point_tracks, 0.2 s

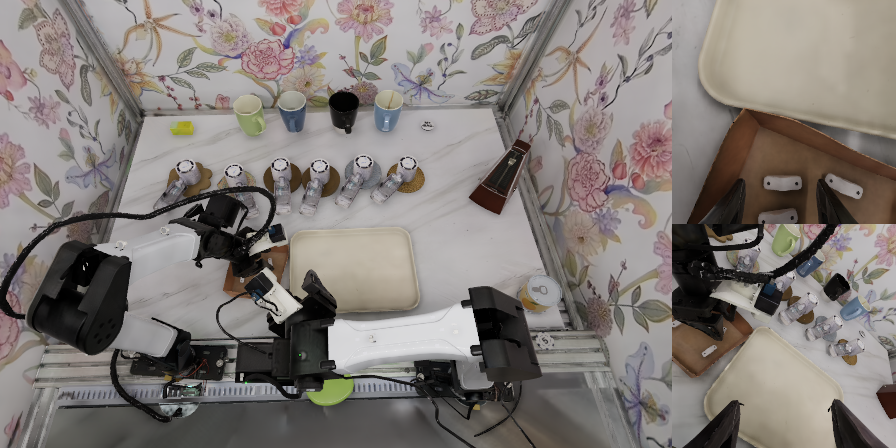R -66 116 717, -11 -55 83, 75 -60 -30, 63. L -167 86 931, 54 30 79, 25 84 -49, 45. Camera 878, 0 -50 -87
0: (302.9, 337.1, 0.617)
1: (285.1, 298.2, 0.729)
2: (316.9, 273.9, 0.705)
10: (229.6, 247.2, 0.836)
11: (269.4, 271.5, 0.915)
12: (265.0, 247.9, 0.947)

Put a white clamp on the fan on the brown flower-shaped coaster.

0: (303.1, 337.2, 0.618)
1: (285.1, 298.4, 0.730)
2: (317.3, 273.9, 0.705)
10: (230.8, 249.0, 0.845)
11: (270.0, 272.8, 0.924)
12: (265.7, 249.5, 0.955)
